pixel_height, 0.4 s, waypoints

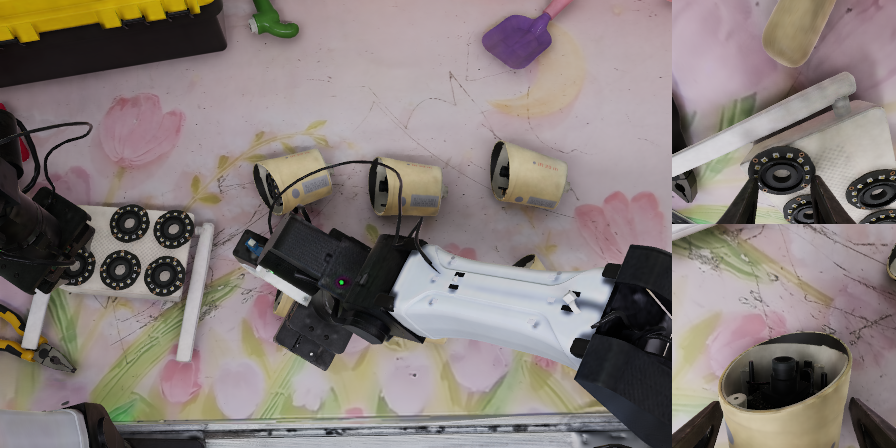R -80 830 198, -34 92 18, 46 0 89, 93. L -364 807 244, 1 100 0, 54 -1 84, 39. Camera 861, -6 94 33, 100 7 0

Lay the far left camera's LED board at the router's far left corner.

R316277113502494503501 L071237109505501484499
